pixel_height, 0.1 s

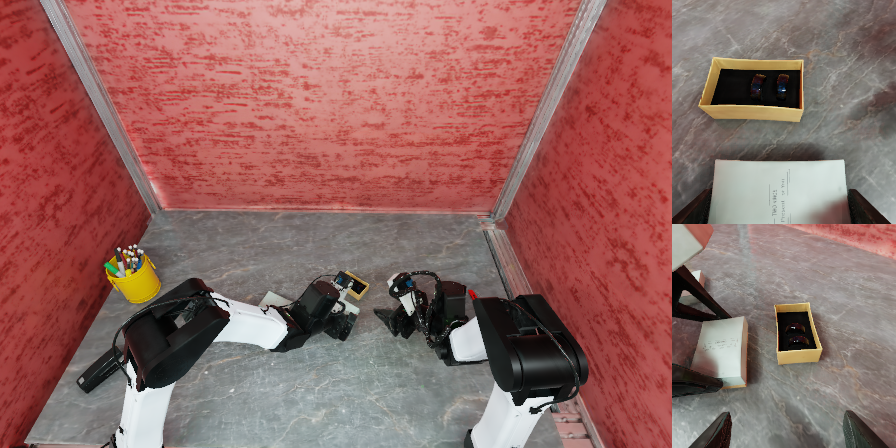R 125 754 470, -68 41 62, 68 1 74, 63. L 10 788 474, 44 65 61, 80 1 -59, 79. Camera 815, 0 71 71, 100 0 0

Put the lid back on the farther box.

R387304061500500500501 L338312028495500503497
